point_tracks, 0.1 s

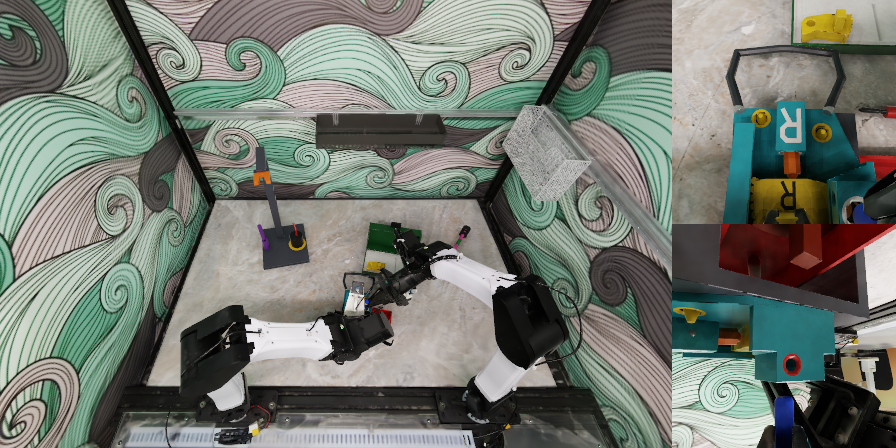R 93 215 802, -76 59 28, 33 72 -61, 9. L 52 246 824, 12 -14 98, 99 13 -11, 10. Camera 879, 0 -64 -77
0: (406.0, 279.0, 0.769)
1: (367.7, 297.8, 0.811)
2: (372.0, 307.2, 0.793)
10: (351.4, 332.6, 0.706)
11: (359.8, 312.0, 0.822)
12: (349.3, 310.2, 0.826)

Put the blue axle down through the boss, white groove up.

0: (405.8, 280.0, 0.773)
1: (368.3, 300.1, 0.812)
2: (371.2, 306.5, 0.800)
10: (354.9, 332.0, 0.706)
11: (361.7, 311.7, 0.823)
12: (354.7, 310.4, 0.825)
